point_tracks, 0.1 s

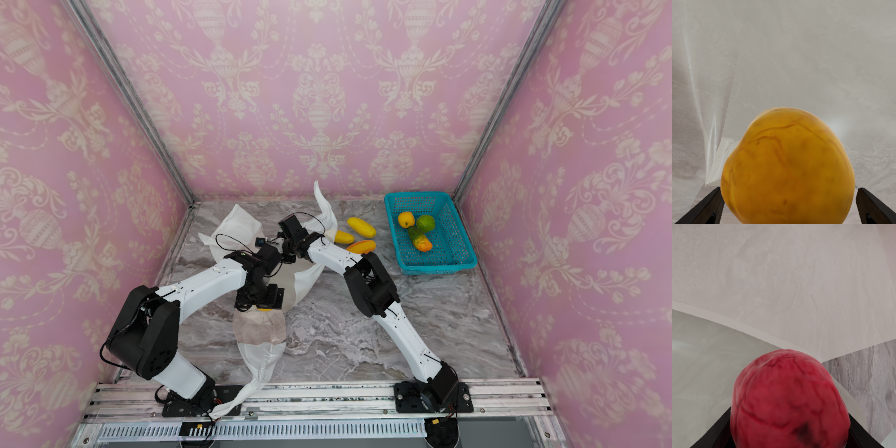R -216 93 1015, -62 15 77, 6 -97 24, 61. L -225 253 862, -2 63 78, 100 3 0, 88. Camera 880, 0 -63 -77
0: (293.6, 246.4, 0.923)
1: (275.7, 260.4, 1.005)
2: (278.3, 238.5, 1.024)
10: (255.8, 288.5, 0.768)
11: (281.1, 306.2, 0.862)
12: (246.2, 305.1, 0.862)

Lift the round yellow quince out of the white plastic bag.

0: (293.6, 246.4, 0.923)
1: (275.8, 259.5, 1.006)
2: (278.2, 239.2, 1.024)
10: (256.9, 285.1, 0.780)
11: (282.6, 301.4, 0.876)
12: (248.2, 300.3, 0.878)
